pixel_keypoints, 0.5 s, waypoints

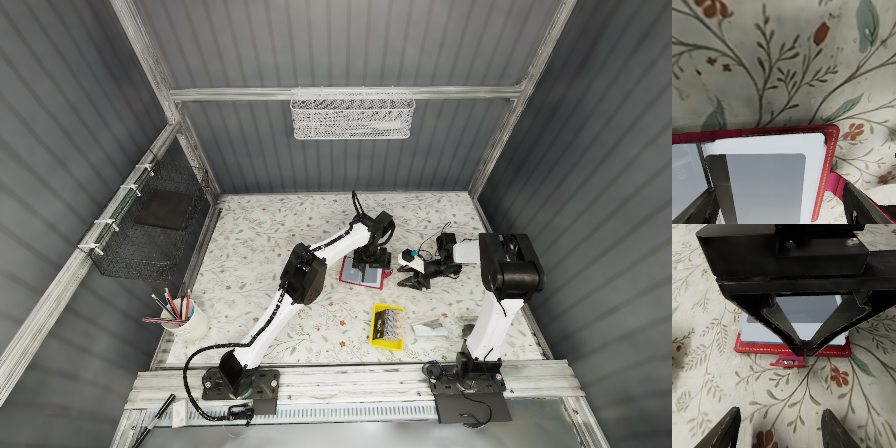R 227 184 952, -80 32 52, 16 -72 68, 51. L 134 161 973, 21 66 73, 96 -1 -26, 82. Camera 876, -1 -64 -77

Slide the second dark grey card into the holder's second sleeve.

R598562490564583492564560483 L531539501549570503517568499
